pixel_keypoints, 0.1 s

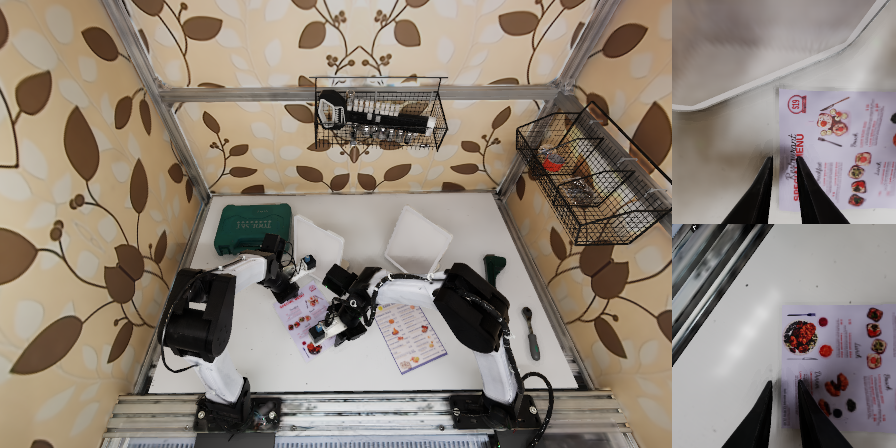R -3 312 859, -38 78 50, -56 -62 55, 26. L -132 203 948, 28 47 84, 56 63 -54, 25. Camera 885, -1 -63 -77

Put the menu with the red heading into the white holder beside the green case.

R517629498503683496493659501 L439581500461611497452590503
